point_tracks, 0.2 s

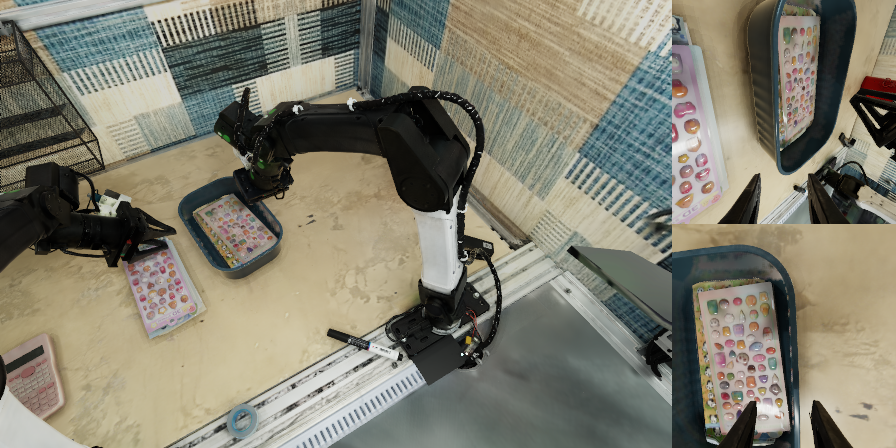R -164 -61 779, -29 35 89, 82 -39 42, 41. L -325 26 689, 59 11 80, 56 -76 -32, 33. Camera 701, 0 -58 -81
0: (266.4, 168.2, 0.672)
1: (246.3, 200.5, 0.766)
2: (272.1, 190.4, 0.792)
10: (92.8, 232.3, 0.593)
11: (170.1, 227.3, 0.680)
12: (158.5, 248.4, 0.697)

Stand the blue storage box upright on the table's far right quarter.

0: (272.0, 173.4, 0.692)
1: (248.0, 203.9, 0.782)
2: (272.7, 194.0, 0.811)
10: (116.7, 219.5, 0.612)
11: (187.1, 214.8, 0.704)
12: (175.0, 235.8, 0.720)
